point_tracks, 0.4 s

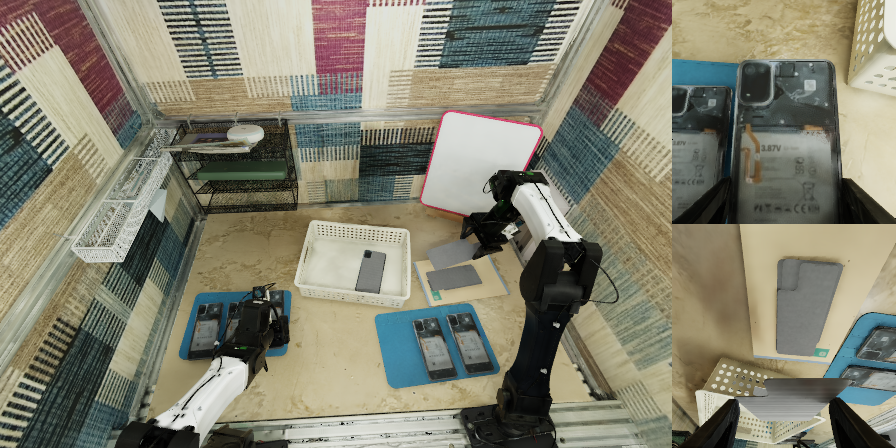R 388 63 893, -26 63 73, 25 78 -58, 69. L -181 268 842, -1 1 100, 100 -9 1, 76. Camera 879, -2 -65 -76
0: (497.8, 219.1, 0.805)
1: (463.4, 233.6, 0.918)
2: (478.9, 258.8, 0.867)
10: (259.0, 339.1, 0.722)
11: (287.1, 321.3, 0.842)
12: (251.6, 324.7, 0.841)

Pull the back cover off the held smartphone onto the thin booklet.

0: (499.3, 236.9, 0.866)
1: (464.6, 251.4, 0.970)
2: (477.7, 273.9, 0.915)
10: (260.0, 343.4, 0.747)
11: (283.6, 328.8, 0.868)
12: (254.9, 331.0, 0.866)
